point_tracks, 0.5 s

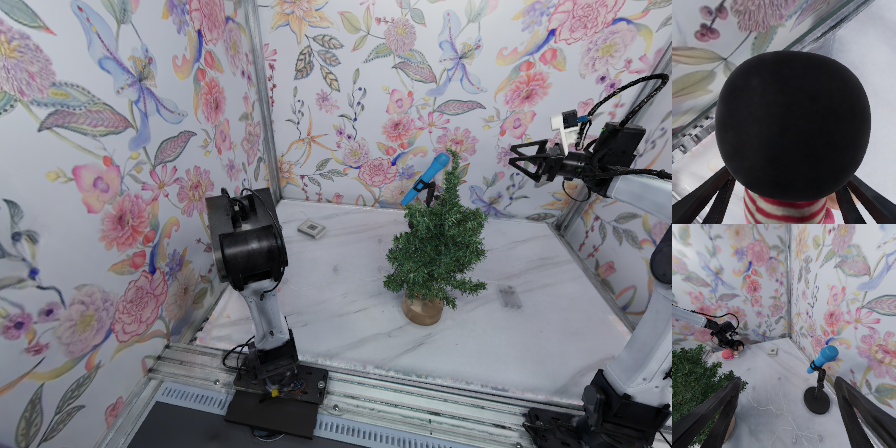R 450 -173 694, -87 -29 40, 50 -49 72, 94. L -248 158 807, -24 64 73, 72 -39 57, 93. Camera 653, 0 -80 -59
0: (573.3, 165.1, 0.646)
1: (514.4, 162.7, 0.654)
2: (516.0, 148.5, 0.735)
10: (251.5, 255.3, 0.719)
11: (267.5, 268.7, 0.839)
12: (232.7, 288.2, 0.775)

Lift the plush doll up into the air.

0: (573.4, 165.1, 0.646)
1: (514.4, 162.7, 0.653)
2: (516.0, 148.6, 0.735)
10: (251.6, 255.1, 0.722)
11: (267.8, 267.7, 0.844)
12: (233.2, 287.5, 0.780)
